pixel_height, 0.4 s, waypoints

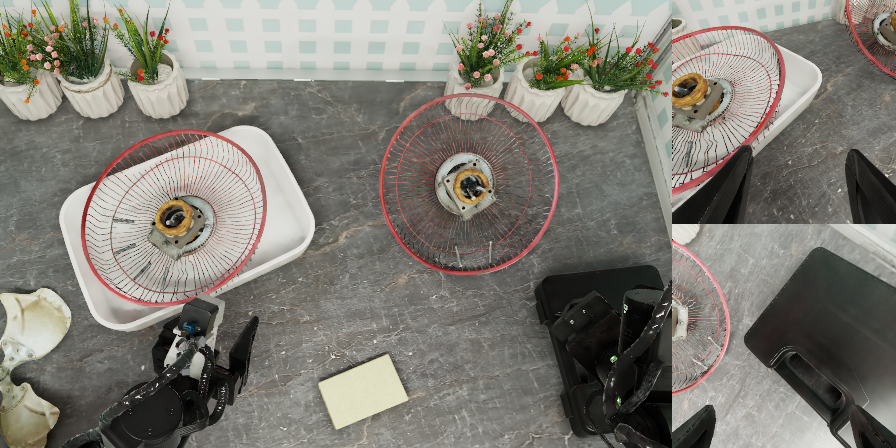R 340 723 199, 19 80 58, 72 29 -63, 92. L -117 731 221, 34 27 90, 93 5 -37, 59. Camera 867, 2 90 43, 100 -2 0

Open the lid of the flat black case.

R609366134473533518500 L276331147504514495489
